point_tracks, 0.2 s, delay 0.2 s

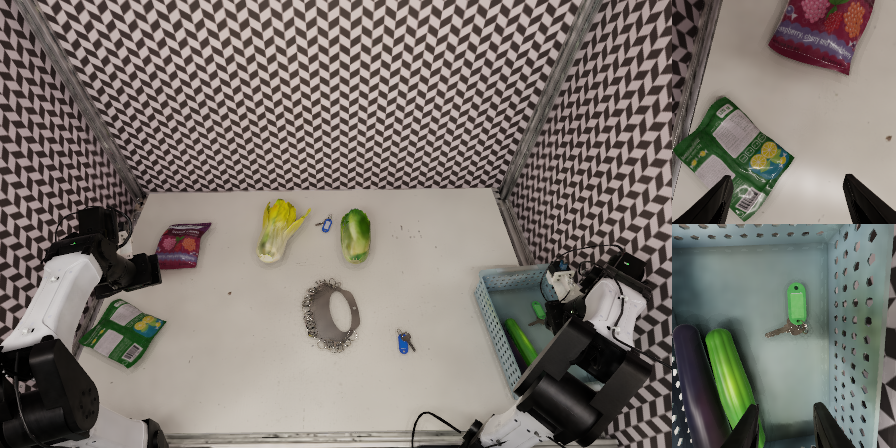R 484 215 832, 9 42 90, 99 -10 -5, 37. L -443 129 857, -10 33 94, 95 -25 19, 82. Camera 883, -1 -64 -77
0: (586.0, 310.9, 0.724)
1: (545.3, 324.3, 0.834)
2: (572.2, 321.9, 0.831)
10: (114.6, 270.0, 0.744)
11: (161.6, 275.6, 0.867)
12: (114.0, 288.1, 0.847)

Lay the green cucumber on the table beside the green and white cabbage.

0: (586.5, 329.7, 0.710)
1: (539.2, 341.9, 0.816)
2: (565.5, 340.0, 0.819)
10: (114.6, 270.1, 0.744)
11: (161.7, 275.7, 0.867)
12: (113.9, 288.2, 0.847)
